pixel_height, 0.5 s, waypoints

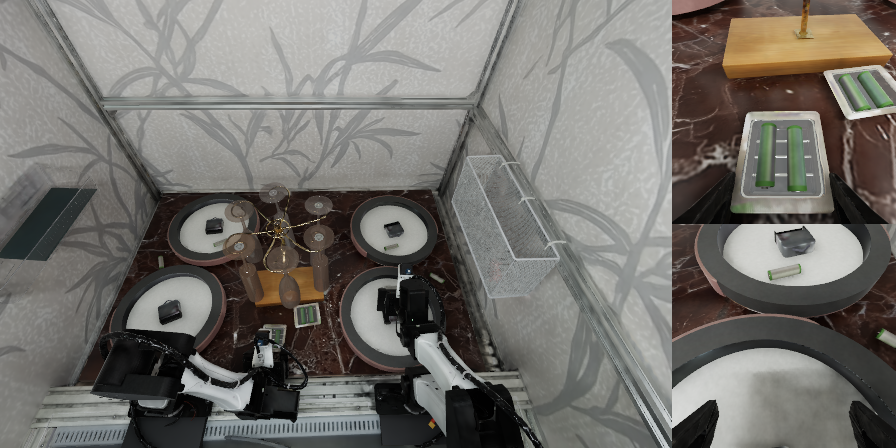R 201 841 417, 2 63 77, 100 -1 -2, 95. L -167 882 264, 3 52 85, 100 -2 -2, 67. Camera 904, 1 78 63, 100 -1 0

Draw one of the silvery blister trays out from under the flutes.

L266359021502497503495
